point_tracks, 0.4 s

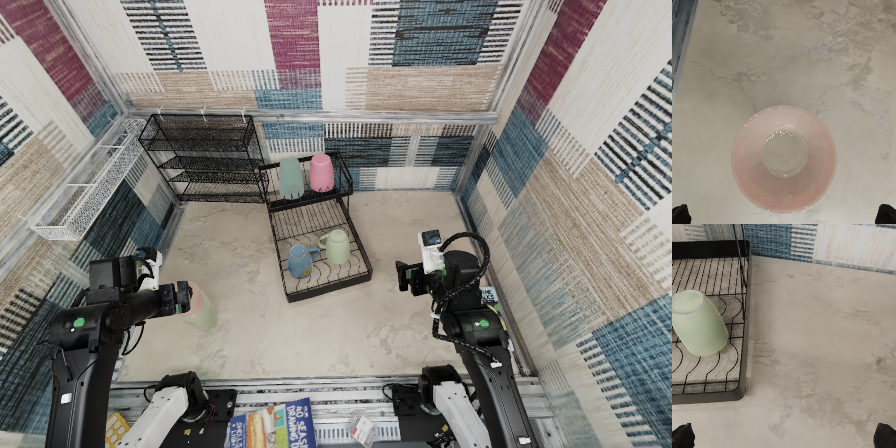R 202 95 729, -19 -34 92, 97 -19 13, 93. L -394 168 686, -8 7 99, 99 -13 9, 93. Camera 882, -1 -63 -78
0: (442.2, 288.0, 0.619)
1: (395.6, 266.5, 0.722)
2: (438.0, 257.3, 0.736)
10: (137.7, 306.6, 0.567)
11: (192.8, 292.0, 0.691)
12: (143.1, 299.3, 0.681)

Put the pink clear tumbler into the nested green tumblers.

0: (442.3, 288.0, 0.619)
1: (395.6, 266.5, 0.722)
2: (438.1, 257.3, 0.736)
10: (136.0, 307.5, 0.562)
11: (192.3, 293.4, 0.686)
12: (142.1, 300.5, 0.676)
